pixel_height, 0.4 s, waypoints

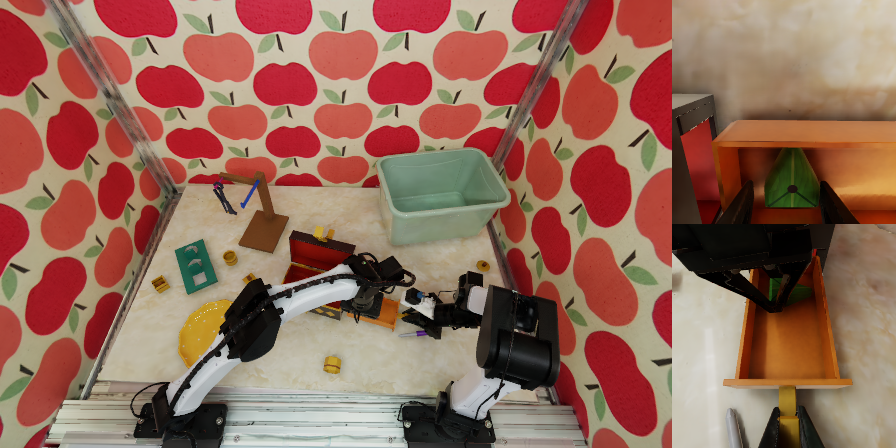R 182 854 332, -74 63 21, 29 2 96, 14. L 59 859 356, 3 99 12, 96 1 -27, 45. Camera 885, -1 79 61, 100 1 0

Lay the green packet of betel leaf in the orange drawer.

R407317030500500500486 L361298097509500495501
